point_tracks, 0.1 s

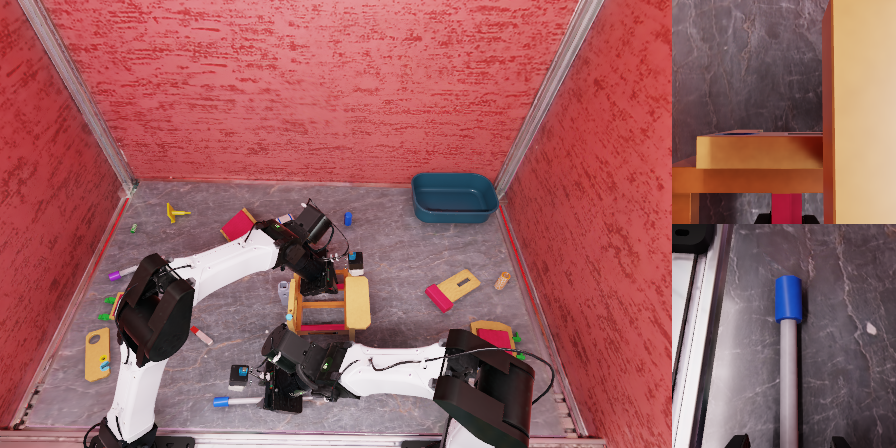R -146 342 774, -65 50 57, -5 -78 62, 34. L -6 147 899, 50 53 69, 1 79 -61, 12. Camera 872, 2 -63 -78
0: (298.8, 377.8, 0.705)
1: (262.4, 408.4, 0.757)
2: (264.2, 380.1, 0.791)
10: (305.0, 263.6, 0.816)
11: (333.5, 293.2, 0.889)
12: (333.5, 281.0, 0.909)

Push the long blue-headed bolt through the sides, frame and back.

0: (299.6, 378.9, 0.706)
1: (263.5, 410.3, 0.757)
2: (265.2, 381.2, 0.792)
10: (305.6, 267.1, 0.832)
11: (331.4, 294.4, 0.910)
12: (331.2, 287.0, 0.923)
